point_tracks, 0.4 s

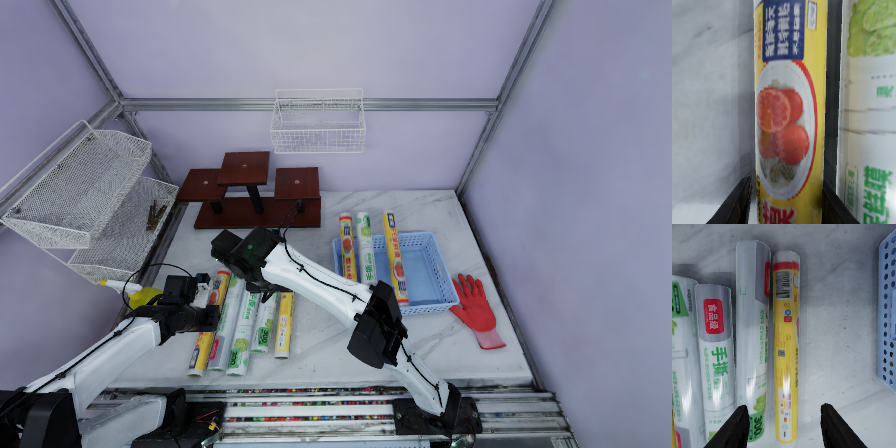R -149 148 694, 1 35 94, 100 -2 -1, 48. L -361 267 775, 0 31 95, 100 -1 1, 47. Camera 793, 0 -63 -78
0: (265.9, 273.6, 0.581)
1: (264.6, 282.3, 0.694)
2: (291.1, 281.9, 0.693)
10: (188.0, 318.4, 0.661)
11: (221.4, 317.6, 0.775)
12: (198.0, 317.8, 0.775)

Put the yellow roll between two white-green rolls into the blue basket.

0: (274.4, 289.2, 0.644)
1: (270.8, 299.0, 0.752)
2: (297.2, 298.4, 0.752)
10: (188.0, 318.7, 0.661)
11: (221.1, 318.0, 0.775)
12: (197.8, 318.2, 0.774)
